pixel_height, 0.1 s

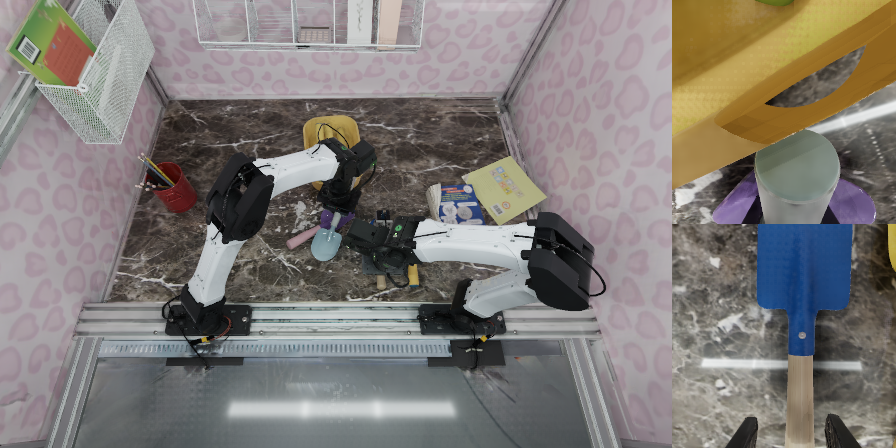R 102 824 311, -4 97 23, 100 4 0, 39. L 4 850 475, 1 100 1, 93 0 -36, 23. Camera 877, -1 89 46, 100 1 0

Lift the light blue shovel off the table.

R381257083489508506514 L339210038500500500477
